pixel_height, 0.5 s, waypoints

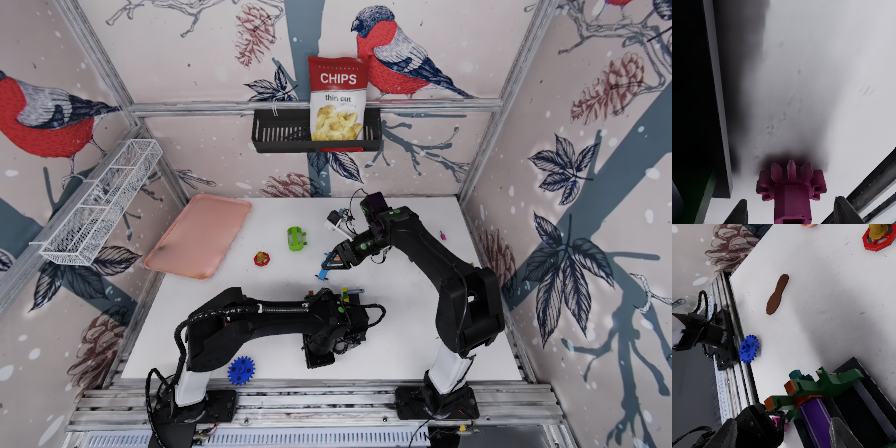R -22 659 419, -82 55 -14, 31 64 70, 47. L -72 850 240, -25 96 -7, 22 -1 -97, 47. Camera 881, -1 77 64, 100 1 0

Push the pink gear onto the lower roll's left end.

R330263222500500500501 L313356030500500501478
